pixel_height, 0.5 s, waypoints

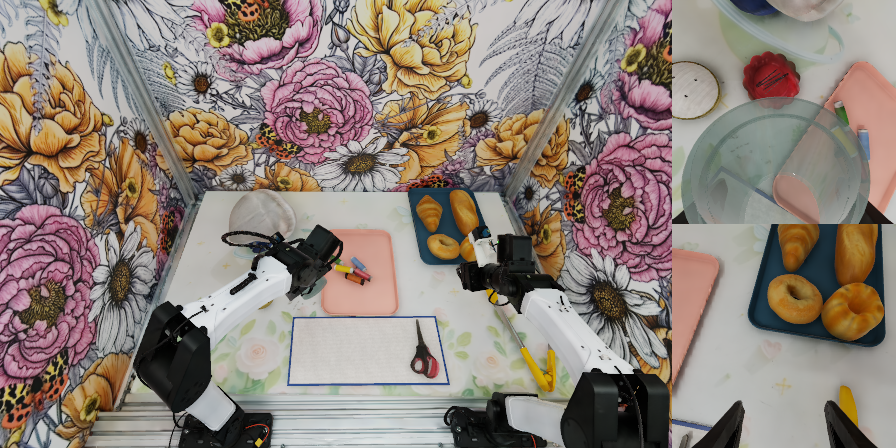R 346 746 472, -11 75 66, 99 0 17, 59. L -90 741 457, -11 86 50, 78 -24 58, 79. Camera 886, -1 76 65, 100 1 0

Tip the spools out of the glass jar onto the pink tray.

R471270139500500500501 L264272147524486538490
